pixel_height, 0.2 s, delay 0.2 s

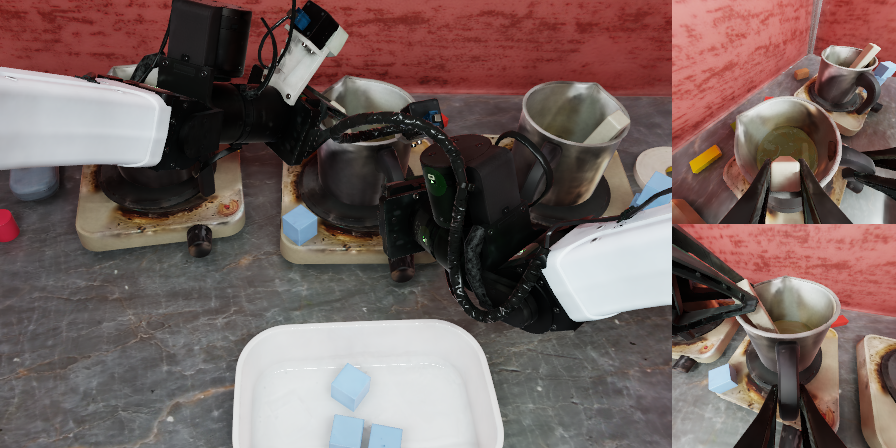R 79 477 481, -30 42 86, 95 0 33, 17. L 5 430 551, 70 43 56, 62 1 -78, 23. Camera 599, 2 74 67, 100 -2 0

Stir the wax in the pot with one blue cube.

R398191121500500500483 L332117168498501501477
